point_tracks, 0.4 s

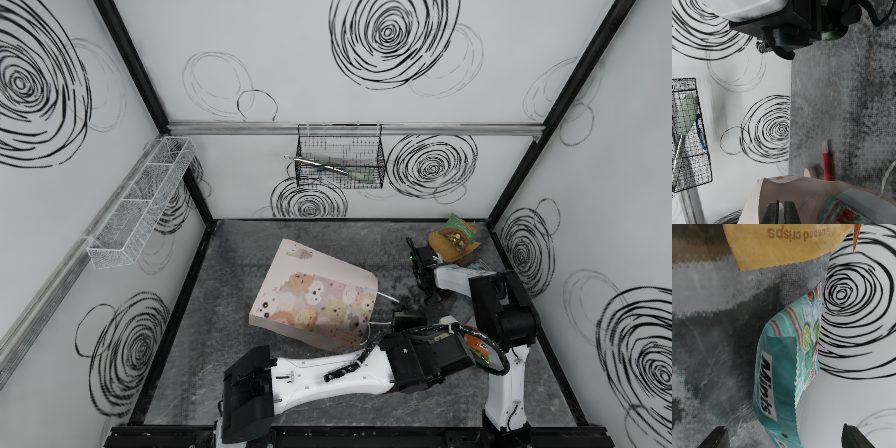R 416 185 967, 82 9 57, 45 -71 -55, 60. L 157 196 691, 6 -41 91, 2 91 41, 4. Camera 892, 1 -67 -74
0: (439.7, 281.0, 0.899)
1: (454.1, 287.3, 0.989)
2: (470.9, 272.6, 0.945)
10: (411.9, 348.2, 0.582)
11: (402.4, 311.5, 0.696)
12: (403.2, 303.5, 0.687)

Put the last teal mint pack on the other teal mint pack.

0: (433.2, 286.2, 0.896)
1: (448.4, 293.1, 0.985)
2: (465.0, 278.2, 0.942)
10: (415.5, 349.9, 0.590)
11: (404.1, 313.4, 0.704)
12: (405.3, 306.7, 0.696)
